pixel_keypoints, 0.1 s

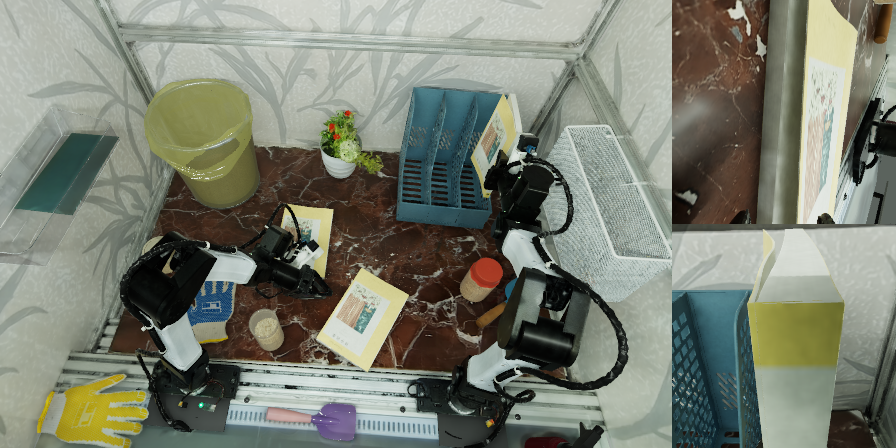R 403 -164 893, 13 -78 61, 99 10 -7, 17. L -29 176 949, 84 44 31, 47 -31 -83, 28. Camera 938, 0 -54 -84

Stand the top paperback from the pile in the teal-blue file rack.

R670436535660381524669382525 L447575500494601497483605503
